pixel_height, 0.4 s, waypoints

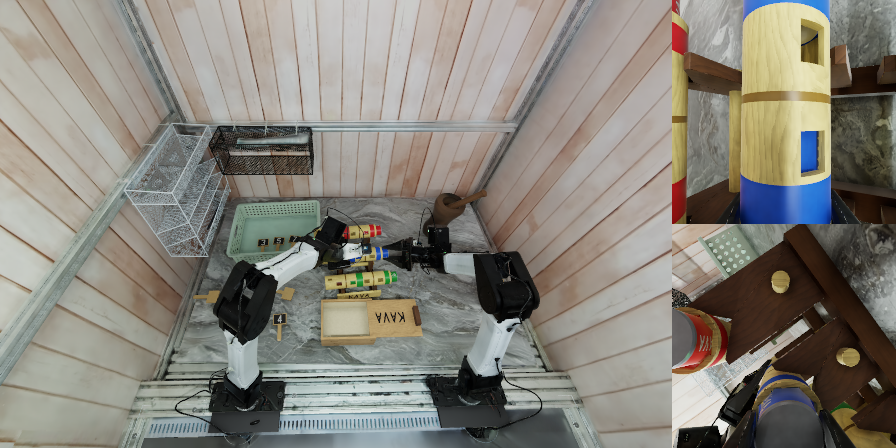R 174 804 529, -91 31 26, 10 81 -58, 38. L 37 803 516, 43 80 41, 9 41 -91, 46. Camera 904, 0 77 63, 100 0 0

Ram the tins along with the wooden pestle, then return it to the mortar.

R386253100500500499512 L347256101500500500488
